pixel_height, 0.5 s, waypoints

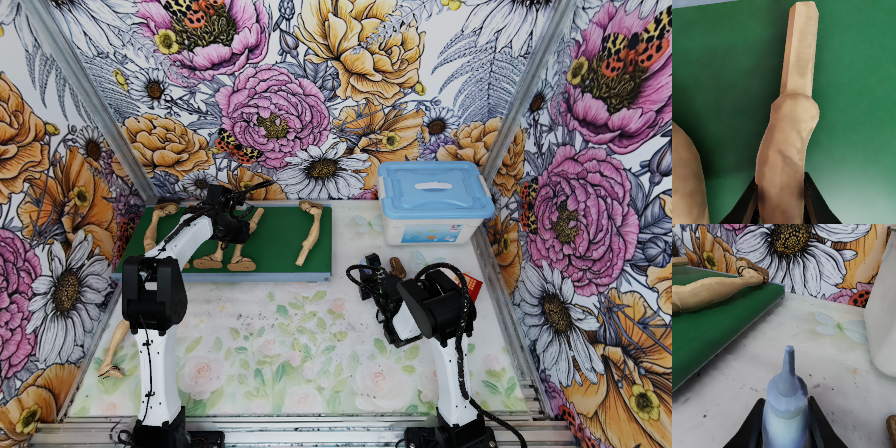R 86 859 558, -35 20 92, 93 -7 36, 29. L -295 827 653, 15 88 45, 98 -7 -19, 29. Camera 901, 0 76 65, 100 0 0

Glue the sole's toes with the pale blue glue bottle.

R367265042501502501497 L241233067506498503471
